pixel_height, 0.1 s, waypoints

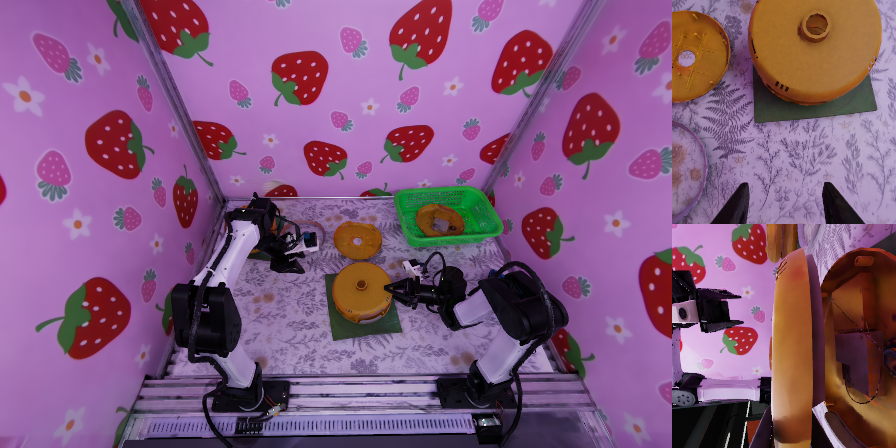R 160 770 381, -98 11 19, 11 99 -1, 17. L -105 695 430, 57 82 3, 3 1 -100, 49. Camera 874, 0 77 64, 100 0 0

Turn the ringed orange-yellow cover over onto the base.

R388291093498500500483 L301264179500500500501
